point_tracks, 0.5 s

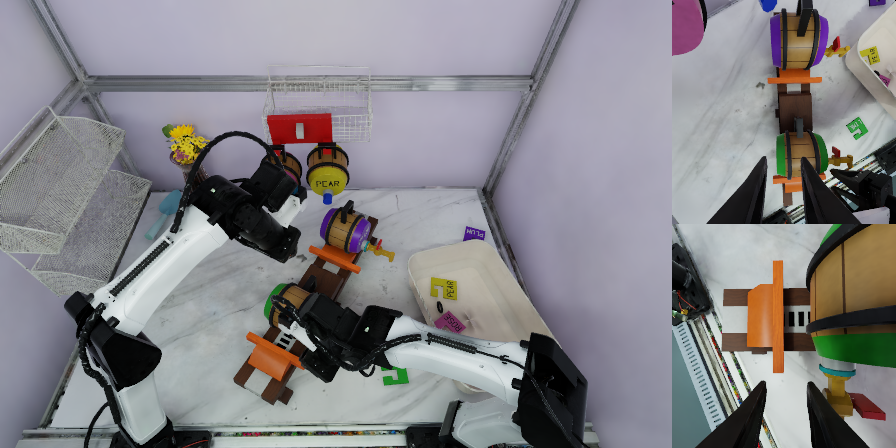R -50 273 759, -45 43 78, 48 -62 62, 38. L -105 51 767, 23 35 91, 87 36 -35, 34. Camera 884, 0 -64 -77
0: (338.5, 345.8, 0.665)
1: (304.4, 367.9, 0.741)
2: (319.2, 344.2, 0.777)
10: (262.0, 229.4, 0.658)
11: (296.4, 253.4, 0.758)
12: (275.3, 243.6, 0.777)

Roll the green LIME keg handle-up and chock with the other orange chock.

0: (337.7, 349.0, 0.667)
1: (303.0, 371.9, 0.740)
2: (317.2, 348.1, 0.777)
10: (290.7, 240.6, 0.714)
11: (313.0, 269.8, 0.809)
12: (292.4, 260.0, 0.826)
